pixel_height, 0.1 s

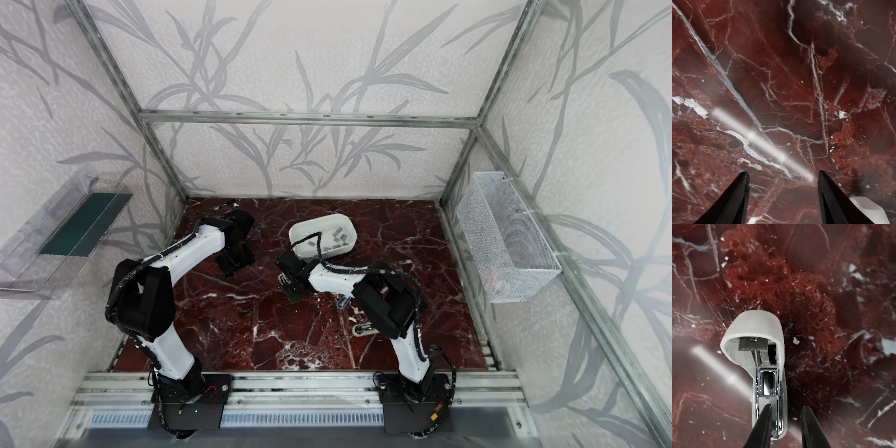R -114 873 418, -27 92 28, 76 2 65, 19. L -297 805 455, -11 99 10, 77 3 63, 50. Camera 901, 2 78 63, 100 -3 0

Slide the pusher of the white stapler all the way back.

R299295006492500490499 L239270096500500500501
